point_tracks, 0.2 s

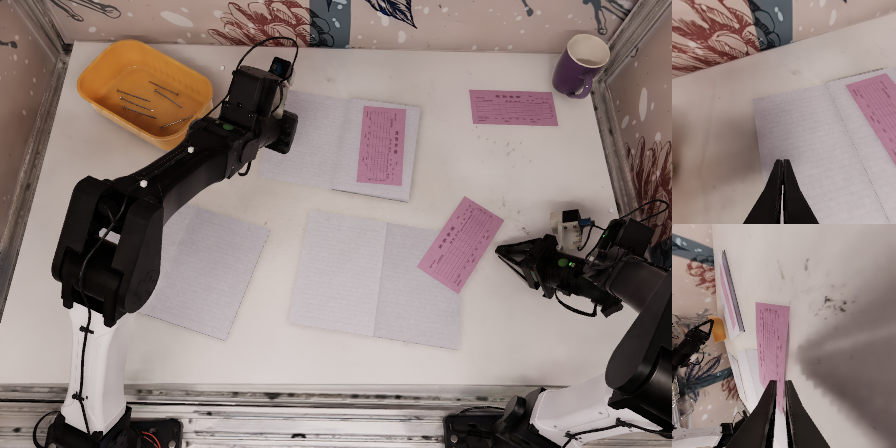R 293 53 884, -64 -22 74, 49 62 61, 7. L -99 -191 940, 25 -31 92, 92 37 -13, 0. Camera 854, 3 -39 -92
0: (572.2, 274.2, 0.795)
1: (502.2, 249.6, 0.875)
2: (506.8, 258.8, 0.892)
10: (256.9, 129.9, 0.830)
11: (287.2, 123.0, 0.939)
12: (277.4, 119.2, 0.942)

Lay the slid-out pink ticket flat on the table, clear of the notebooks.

0: (564.6, 279.2, 0.806)
1: (493.9, 256.0, 0.881)
2: (497.8, 265.3, 0.898)
10: (256.9, 130.0, 0.830)
11: (287.2, 123.0, 0.939)
12: (277.4, 119.3, 0.942)
